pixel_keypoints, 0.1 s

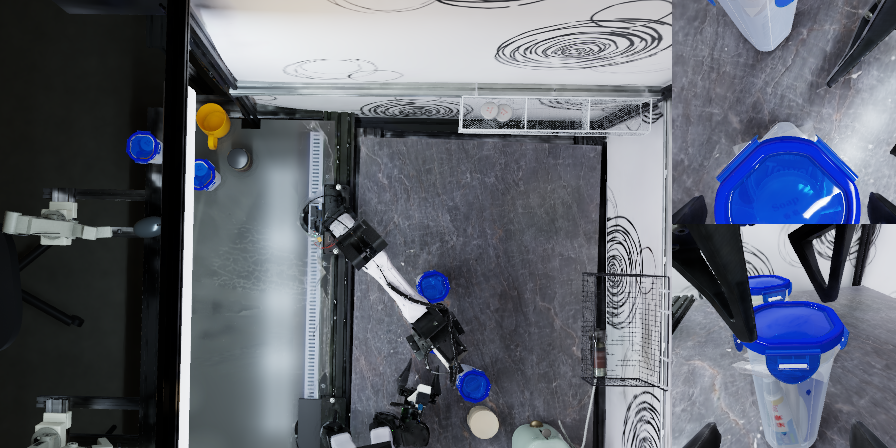R 239 390 1889, 26 -96 10, 97 26 1, 73. L 269 308 1844, 20 33 92, -86 51 0, 94. Camera 2016, -1 -2 -100

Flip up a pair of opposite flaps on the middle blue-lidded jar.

R576770499576700499604714499 L597660503580688504619653504
